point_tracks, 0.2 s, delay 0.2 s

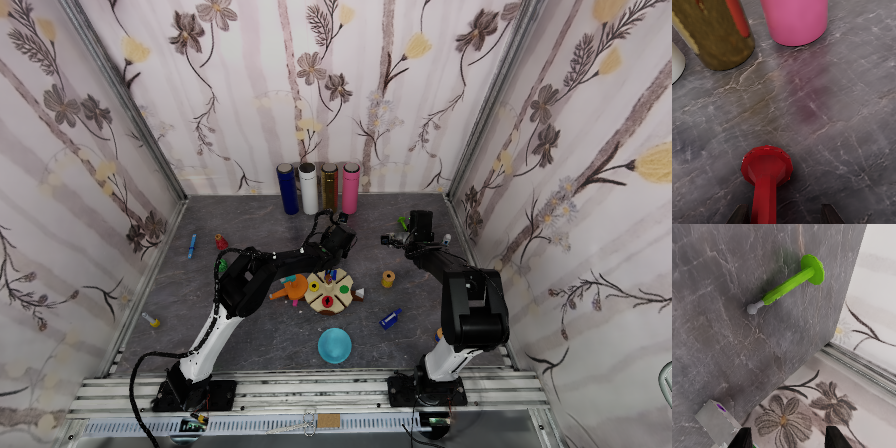R 275 36 961, 25 -15 96, -7 -99 -14, 36. L 3 52 1043, 9 -26 96, 96 29 -1, 36. Camera 877, 0 -64 -77
0: (418.8, 242.3, 0.847)
1: (417.9, 242.9, 0.965)
2: (417.4, 226.4, 0.958)
10: (333.6, 249.6, 0.928)
11: (344.2, 240.4, 1.043)
12: (329.5, 236.0, 1.043)

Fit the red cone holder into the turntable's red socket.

0: (418.9, 242.4, 0.847)
1: (418.0, 242.8, 0.965)
2: (417.4, 226.5, 0.958)
10: (331.9, 249.3, 0.938)
11: (341.8, 239.4, 1.053)
12: (327.1, 235.0, 1.052)
